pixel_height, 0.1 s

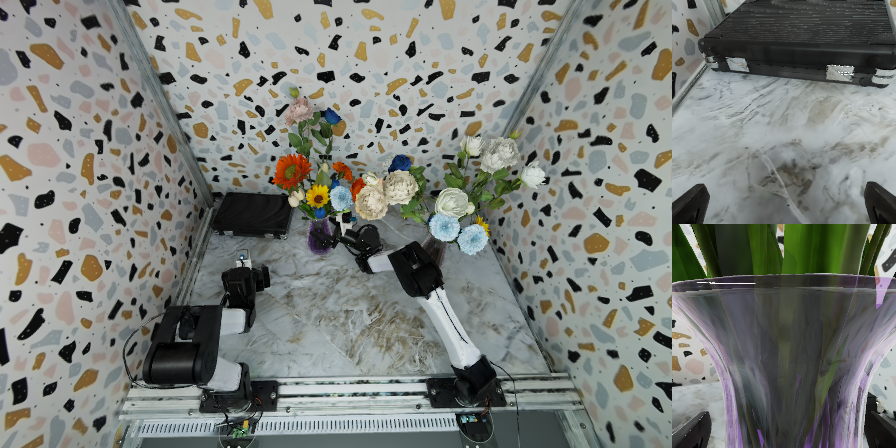R -51 737 624, -90 -30 30, 32 0 95, 93. L -286 808 479, -23 43 87, 97 9 21, 93. Camera 881, 1 76 64, 100 -1 0

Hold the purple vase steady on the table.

R319222145501502503499 L248269073
